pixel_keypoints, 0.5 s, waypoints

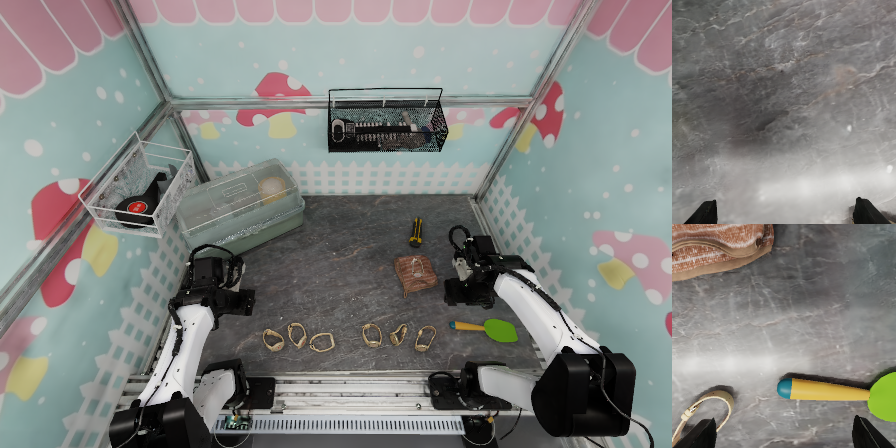R 354 213 793, 2 49 87, 100 -2 -2, 70. L -279 221 803, 4 25 97, 100 7 -6, 71. Camera 861, 0 -64 -77

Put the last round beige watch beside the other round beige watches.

R644592522608612514640608524 L386615500421616500388612500
